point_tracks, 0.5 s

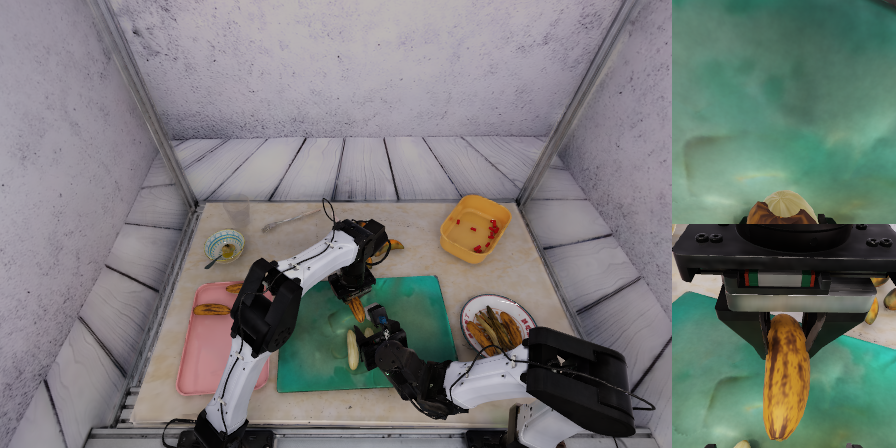R 77 240 830, -37 -40 84, 91 -34 24, 52. L 40 191 913, 1 67 74, 90 -33 28, 24. Camera 888, -1 -66 -75
0: (394.6, 362.3, 0.729)
1: (354.9, 331.8, 0.821)
2: (382.0, 319.3, 0.839)
10: (352.4, 271.1, 0.824)
11: (358.7, 294.2, 0.919)
12: (343.8, 300.7, 0.907)

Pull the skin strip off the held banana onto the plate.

0: (384.3, 344.7, 0.771)
1: (347.5, 316.8, 0.862)
2: (373.6, 305.7, 0.880)
10: (352.4, 271.1, 0.824)
11: (358.4, 294.2, 0.919)
12: (343.8, 300.6, 0.907)
